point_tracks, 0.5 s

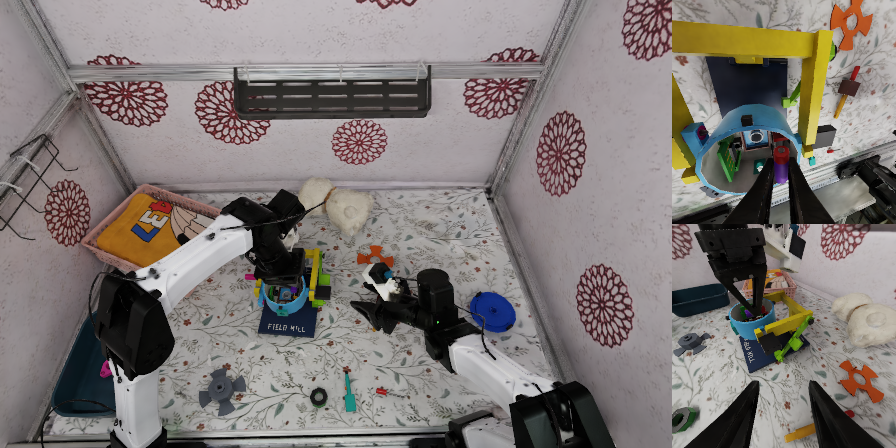R 60 157 843, -77 -15 62, 55 -64 53, 50. L -96 132 862, 26 60 76, 96 -9 -25, 13. Camera 900, 0 -65 -76
0: (412.4, 311.5, 0.769)
1: (354.9, 307.9, 0.825)
2: (371.2, 284.2, 0.862)
10: (272.6, 254.0, 0.771)
11: (300.1, 282.5, 0.858)
12: (286.3, 283.3, 0.866)

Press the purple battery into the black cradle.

0: (412.3, 311.4, 0.769)
1: (354.8, 307.9, 0.824)
2: (371.3, 284.0, 0.862)
10: (272.6, 253.9, 0.765)
11: (298.4, 281.9, 0.854)
12: (290.0, 282.5, 0.859)
